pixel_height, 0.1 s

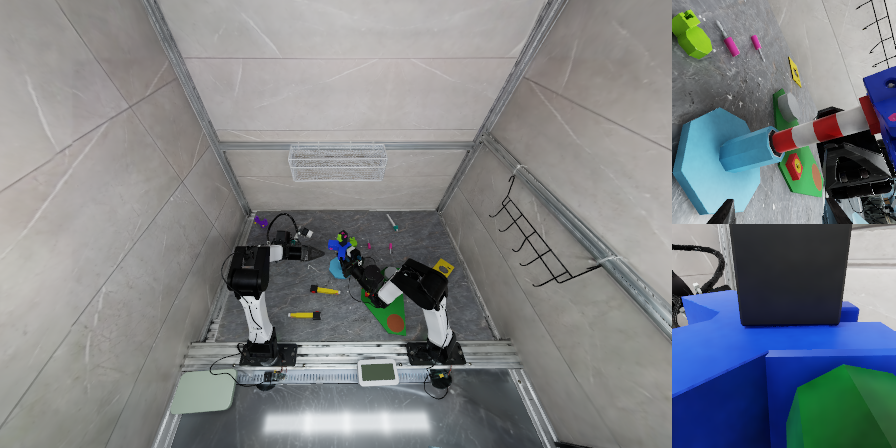R 29 773 481, -61 -3 79, 79 1 61, 33. L -68 798 496, 97 20 9, 22 -86 -45, 48. Camera 910, 0 76 65, 100 0 0

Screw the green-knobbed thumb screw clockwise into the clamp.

R342254132498500497499
